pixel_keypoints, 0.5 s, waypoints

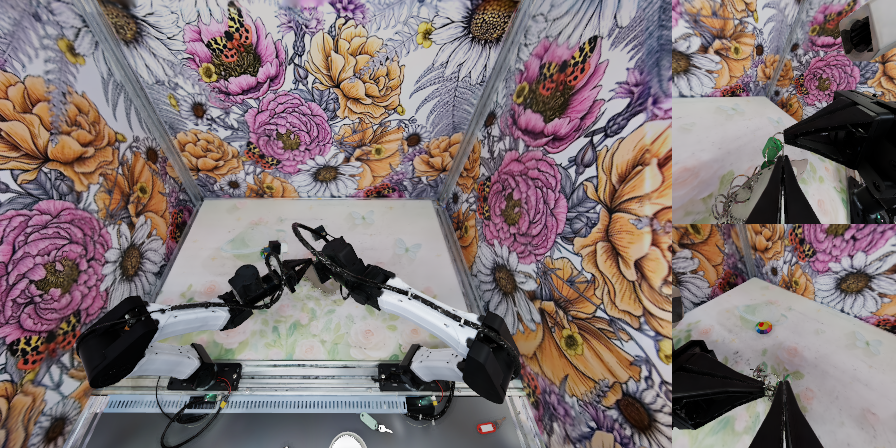R -50 93 767, -50 -20 84, 81 -45 37, 1. L -84 115 772, 81 -43 39, 53 28 -80, 2. Camera 875, 0 -65 -76

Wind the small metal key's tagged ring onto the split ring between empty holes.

R504569502482549504485546500 L436588500473558506472556496
